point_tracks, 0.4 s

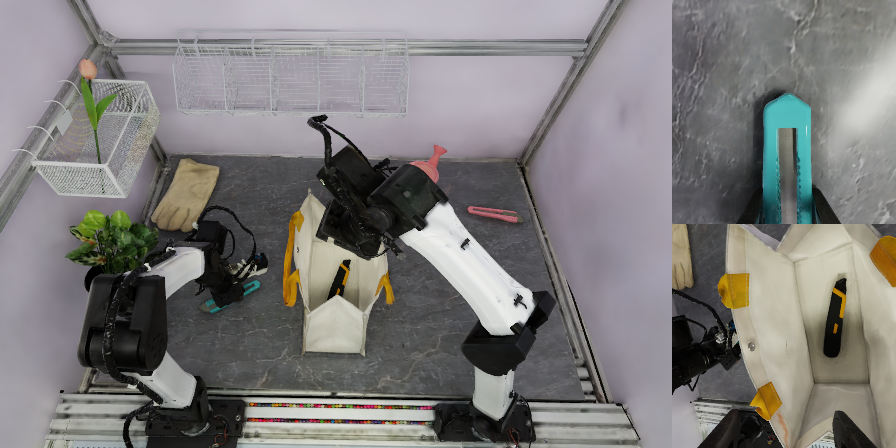R 4 26 712, -32 24 92, 89 41 20, 57. L -253 176 973, 15 47 87, 50 73 -48, 27. Camera 921, 0 -55 -83
0: (362.9, 222.1, 0.602)
1: (319.3, 229.5, 0.704)
2: (356.4, 246.2, 0.720)
10: (215.8, 277.2, 0.868)
11: (239.6, 301.4, 0.961)
12: (232.6, 286.1, 0.984)

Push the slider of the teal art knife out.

0: (368.3, 219.3, 0.590)
1: (320.0, 225.0, 0.689)
2: (357.1, 242.5, 0.709)
10: (216.0, 278.3, 0.869)
11: (237.0, 299.0, 0.967)
12: (234.1, 292.6, 0.977)
